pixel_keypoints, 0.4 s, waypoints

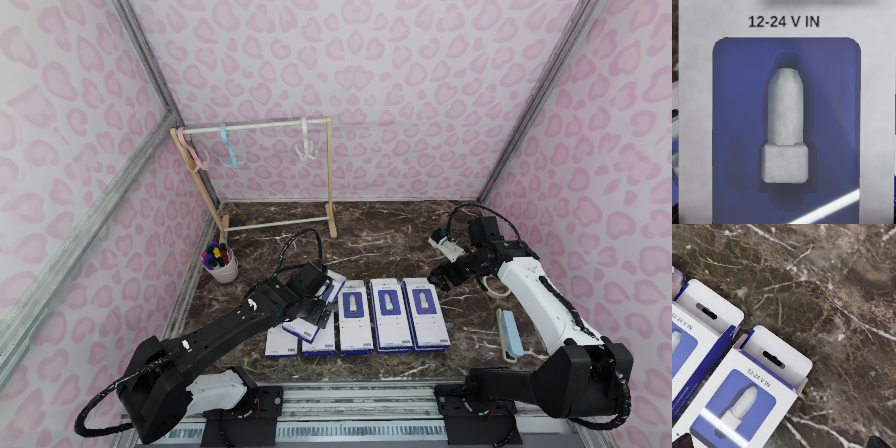R 310 137 809, -28 30 91, 80 -45 39, 97. L -68 237 798, 19 32 93, 90 33 -29, 89. Camera 876, 0 -64 -77

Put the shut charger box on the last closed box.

R636559501592588498620554503 L438643498463636526429637483
